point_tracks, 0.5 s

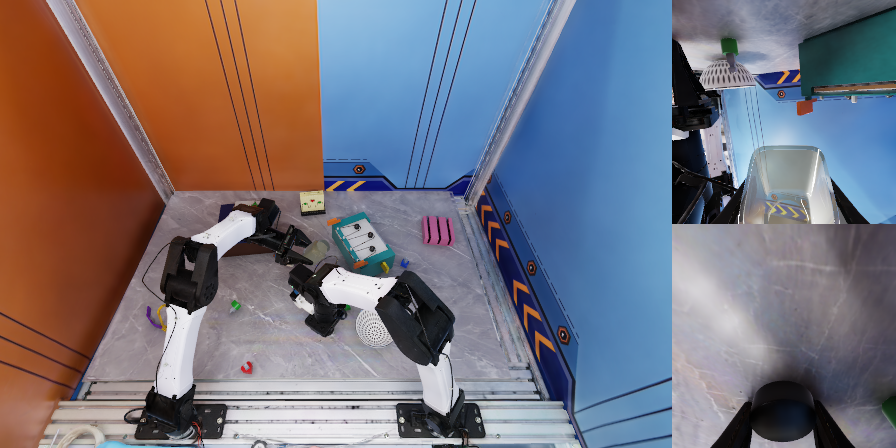R -26 288 889, 1 65 76, 58 -62 52, 41. L -71 88 907, 93 38 2, 31 -78 55, 45. Camera 879, 0 -65 -76
0: (325.3, 307.3, 0.798)
1: (320.2, 335.3, 0.873)
2: (333.2, 318.0, 0.905)
10: (272.3, 238.8, 0.904)
11: (315.0, 245.4, 0.924)
12: (307.1, 264.1, 0.889)

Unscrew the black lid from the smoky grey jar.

0: (325.3, 307.3, 0.798)
1: (318.4, 337.7, 0.869)
2: (335.0, 315.6, 0.910)
10: (272.3, 238.8, 0.904)
11: (314.4, 246.8, 0.922)
12: (307.8, 262.6, 0.891)
